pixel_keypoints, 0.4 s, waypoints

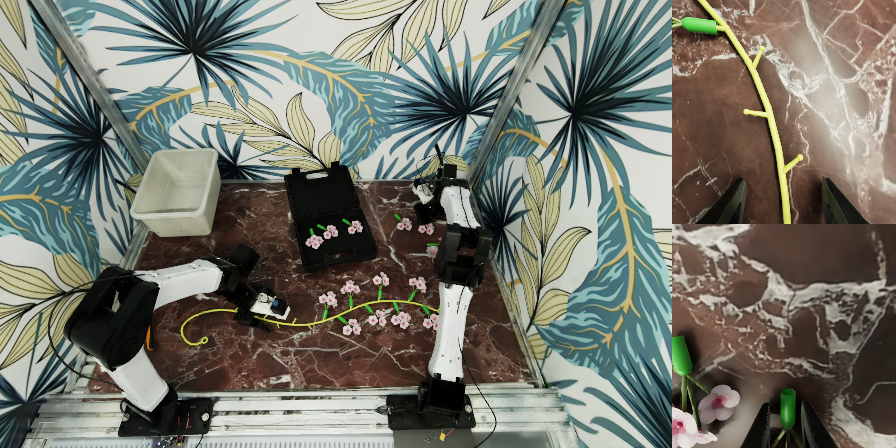R 291 -17 1094, -13 31 94, 94 -26 21, 23. L -174 259 879, 51 66 55, -34 74 -57, 54. Camera 880, 1 -60 -80

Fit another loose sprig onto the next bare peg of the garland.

R601474502579496501593490503 L408607503430663500443623505
